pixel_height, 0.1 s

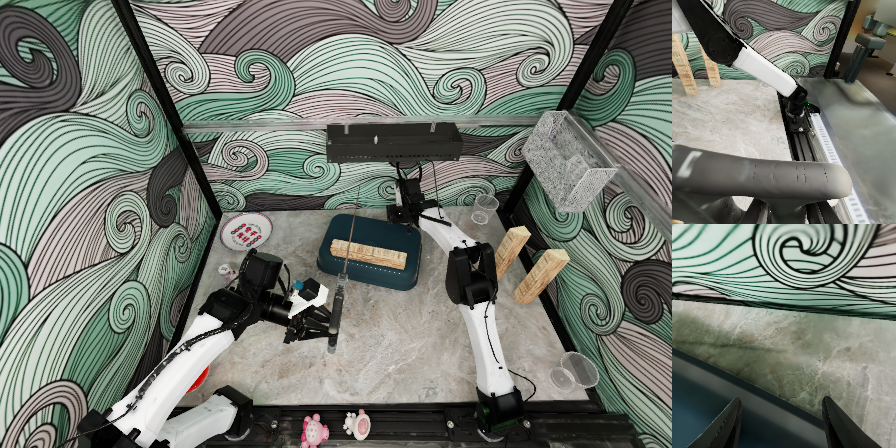R 193 805 767, -12 74 66, 99 4 14, 60. L -27 620 272, 94 29 -20, -16 -13 -98, 27. Camera 897, -2 74 67, 100 3 0

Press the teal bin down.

R398210106505504496501 L333327276500500500473
